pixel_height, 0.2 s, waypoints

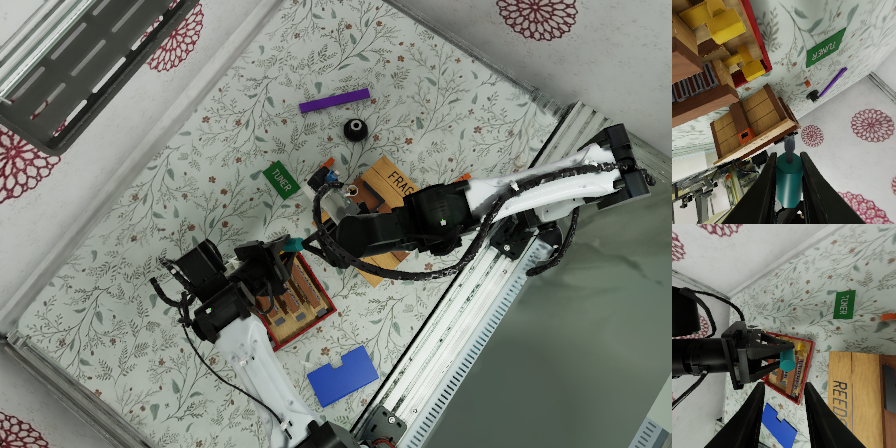R -32 755 121, -71 70 6, 57 52 64, 39. L -91 830 117, 47 64 61, -39 -46 80, 23. Camera 985, 0 98 19, 100 0 0

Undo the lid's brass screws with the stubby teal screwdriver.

R318238226502501498499 L290242176505498498490
